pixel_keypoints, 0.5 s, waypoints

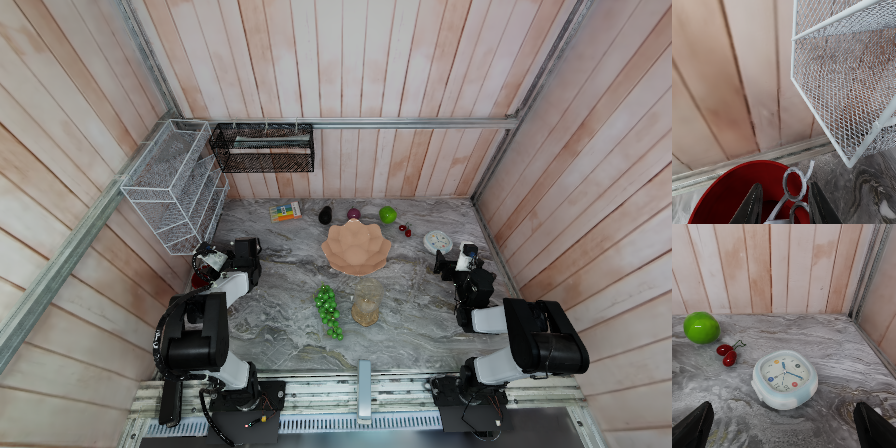R 389 99 906, 4 -66 75, 100 4 -2, 94. L -409 137 865, -91 -1 42, 29 -74 61, 32. Camera 891, 0 -63 -77

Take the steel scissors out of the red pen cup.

R627589500 L395565515373552514365569522
